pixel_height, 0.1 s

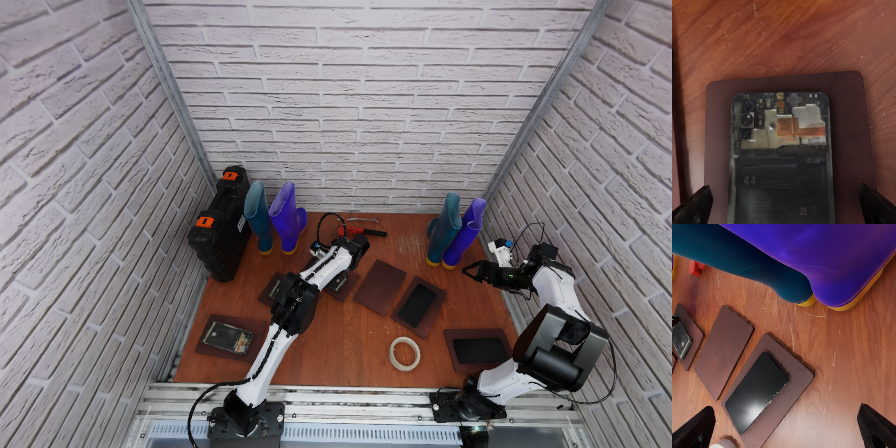R 458 774 441, -46 72 51, 86 51 5, 93. L -31 899 526, -43 84 32, 60 0 80, 93. Camera 936, 1 77 64, 100 -1 0

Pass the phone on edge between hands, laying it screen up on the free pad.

R476274161500500500501 L327271030500500500501
